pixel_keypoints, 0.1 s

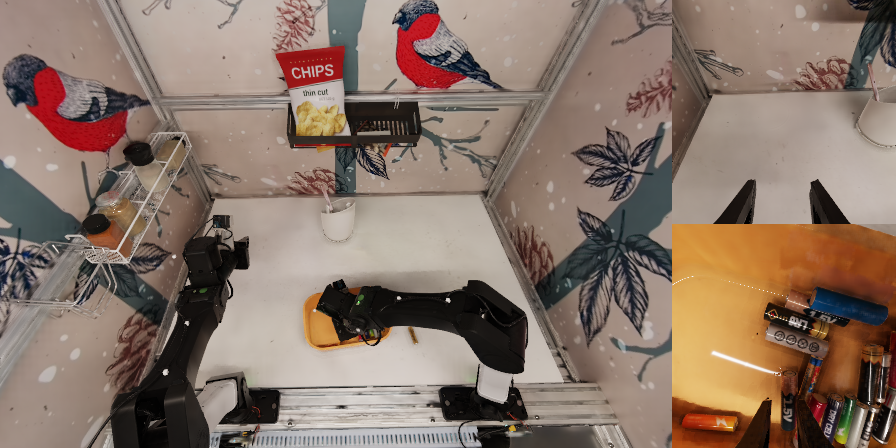R 40 287 824, -7 42 90, 93 -31 22, 16. L -268 45 799, 5 -46 89, 100 3 -4, 37. Camera 858, -1 -63 -77

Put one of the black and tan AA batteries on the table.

R519643506509653506518647504 L386563500414525500392524500
